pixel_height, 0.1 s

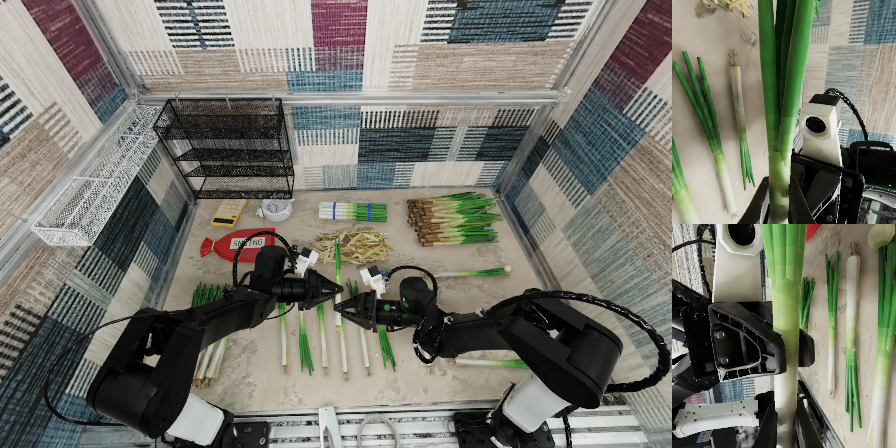R 4 674 285, -97 19 16, 19 98 -2, 13. L -7 674 333, 92 35 15, 35 -94 2, 13. Camera 798, -1 78 63, 100 1 0

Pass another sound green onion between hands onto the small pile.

R342310122499500499523 L335291124500500500498
